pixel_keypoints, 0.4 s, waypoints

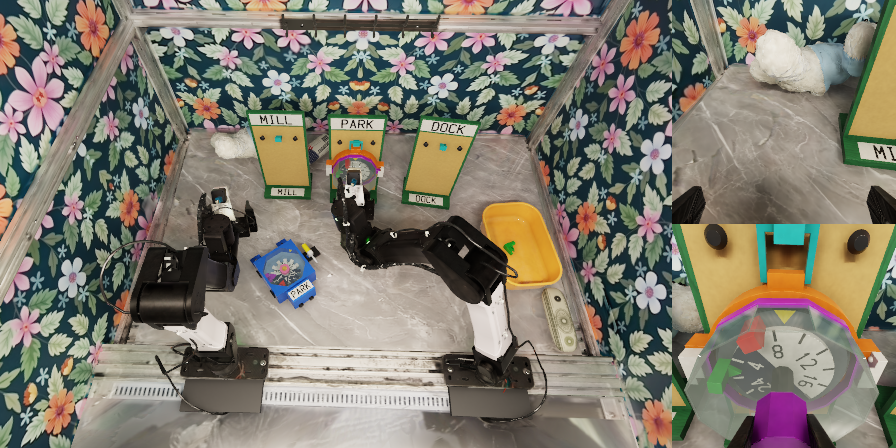R 48 -96 1034, 5 -74 67, 100 2 -5, 30. L -280 -46 1043, -13 -68 72, 99 -9 9, 92. Camera 990, 0 -51 -86

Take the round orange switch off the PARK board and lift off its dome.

R519479446516443470524443471 L392522500
